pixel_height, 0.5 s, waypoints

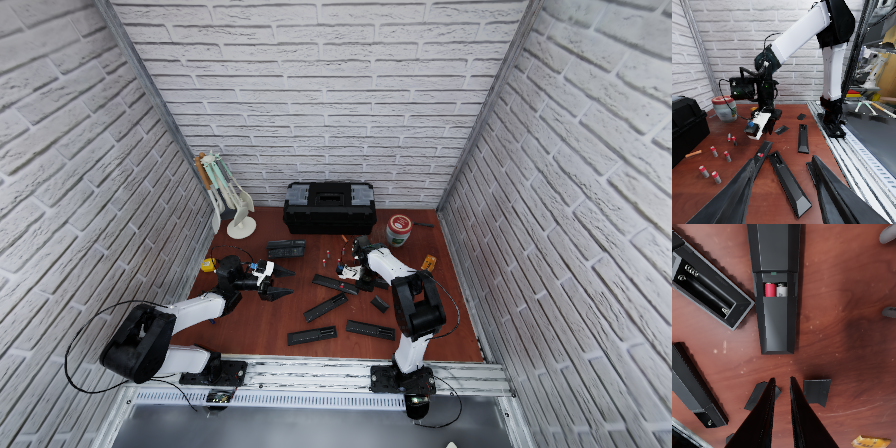R 105 882 410, -4 100 2, 30 0 95, 16. L -153 725 350, 100 4 0, 0 -1 -100, 60. Camera 932, 0 77 64, 100 1 0

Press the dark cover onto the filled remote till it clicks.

R361289022499499500499 L290282207500500500499
